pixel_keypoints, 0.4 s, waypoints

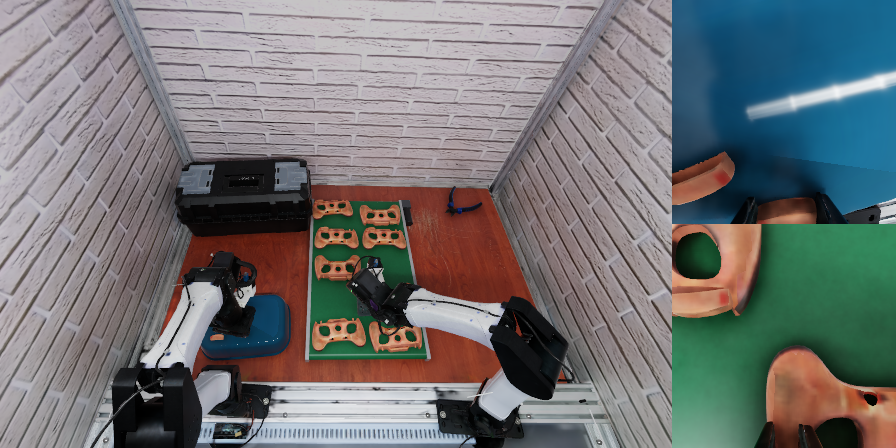R 100 212 900, -7 10 99, 100 -3 7, 13. L -246 274 808, 4 66 75, 98 13 -16, 30. Camera 900, 4 -60 -80

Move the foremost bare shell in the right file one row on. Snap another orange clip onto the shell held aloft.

R545615470533607475539606474 L391624487408658491401656485
